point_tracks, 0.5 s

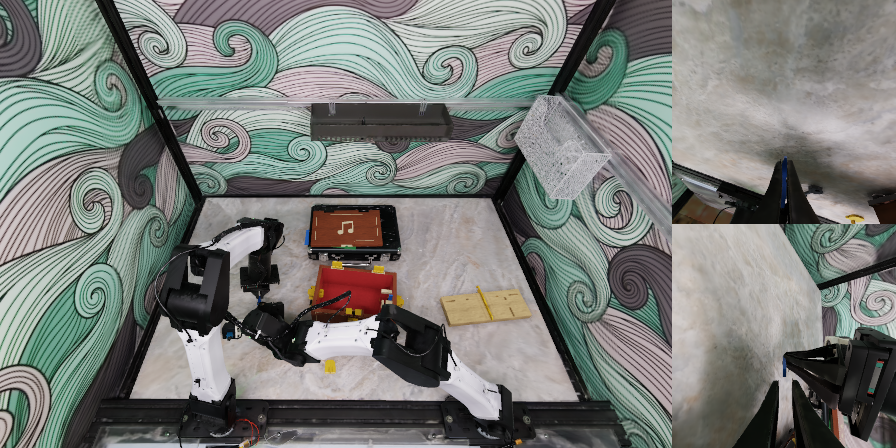R -199 227 866, -46 -24 86, 3 -97 -25, 15. L -219 202 913, -16 76 63, 95 -4 30, 6. Camera 871, 0 -65 -76
0: (275.5, 331.3, 0.763)
1: (262.7, 313.8, 0.870)
2: (262.3, 302.1, 0.861)
10: (259.7, 266.3, 0.838)
11: (263.9, 294.3, 0.917)
12: (254.5, 295.3, 0.909)

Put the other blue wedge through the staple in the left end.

0: (274.2, 327.6, 0.776)
1: (261.9, 311.2, 0.884)
2: (261.5, 299.4, 0.875)
10: (259.7, 266.3, 0.838)
11: (262.8, 294.4, 0.916)
12: (255.6, 295.2, 0.910)
